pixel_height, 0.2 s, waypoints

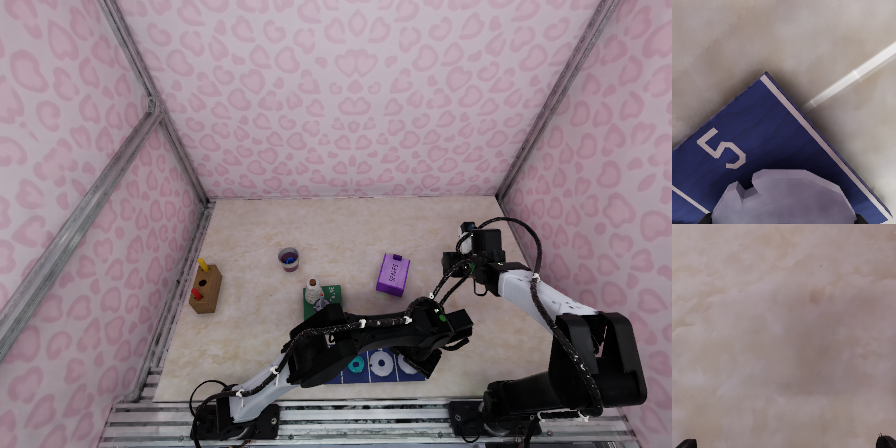R 351 775 501, 0 77 64, 100 0 1, 80. L 186 854 247, -2 100 -1, 79 1 -62, 62. Camera 884, -1 77 64, 100 1 0

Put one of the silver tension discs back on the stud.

R458261109501500500499 L391340100501500498495
